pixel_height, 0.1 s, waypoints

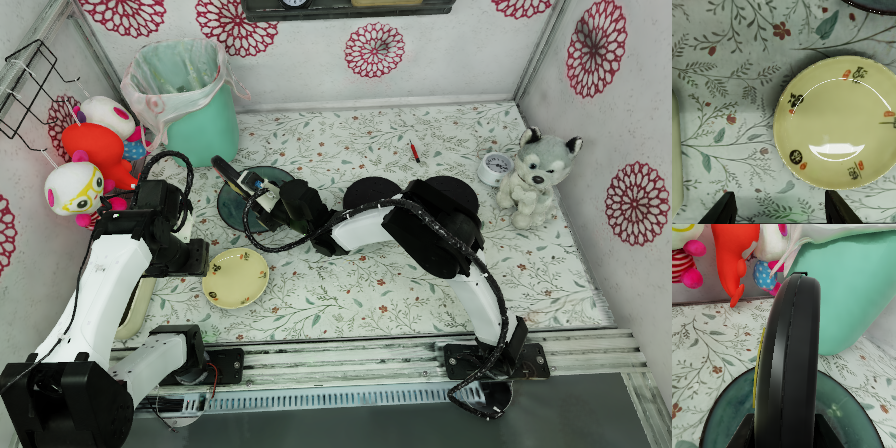R -204 706 544, -78 21 59, 54 -25 80, 31. L -312 716 368, -1 97 24, 100 1 2, 54. Camera 832, -2 84 55, 100 2 0

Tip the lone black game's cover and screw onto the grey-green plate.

R251193128464509528469 L191267116500500500501
